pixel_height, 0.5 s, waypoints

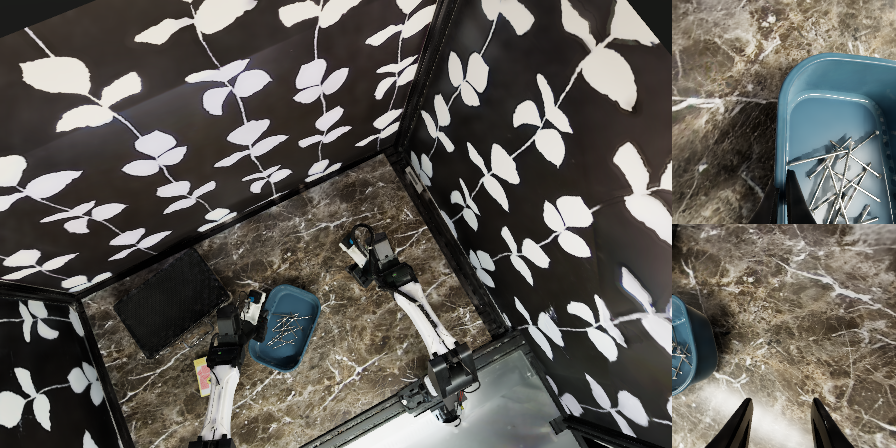R 63 1281 210, -50 83 23, 66 19 73, 41. L -206 1357 75, 36 78 51, 91 -19 -36, 7. Camera 1415, 1 97 25, 100 -1 0

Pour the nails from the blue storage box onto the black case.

R354265134500500500501 L259310151503500500493
